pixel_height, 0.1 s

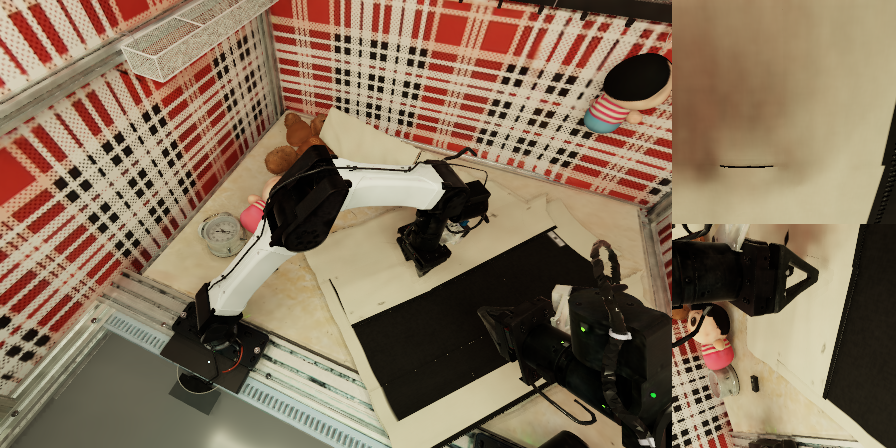R 227 481 192, -32 63 71, 37 77 -52, 0. L 176 644 373, -1 100 -5, 44 -4 -90, 45. Camera 700, 0 80 60, 100 0 0

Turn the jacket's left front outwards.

R493321212498493501500 L411260060504501501501
